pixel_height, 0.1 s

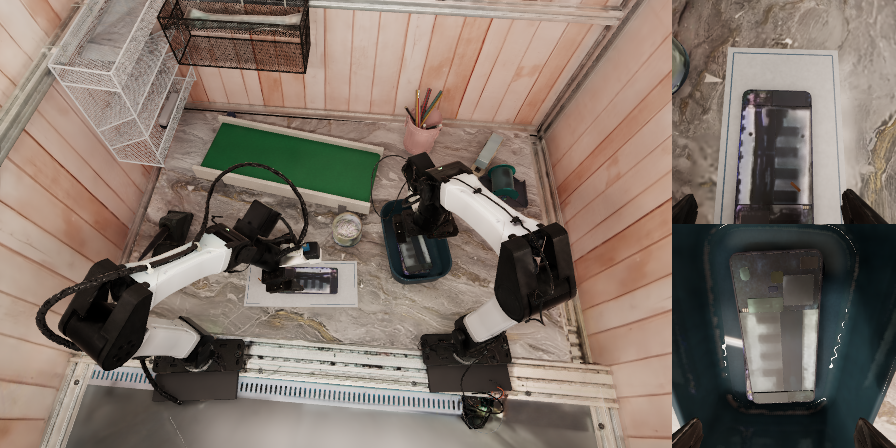R 205 845 404, 1 100 -1, 99 0 14, 93. L -86 872 330, 58 81 1, 1 0 -100, 86. Camera 942, 0 89 46, 100 0 0

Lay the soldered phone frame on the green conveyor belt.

R420238098500500500501 L302273060501503497501
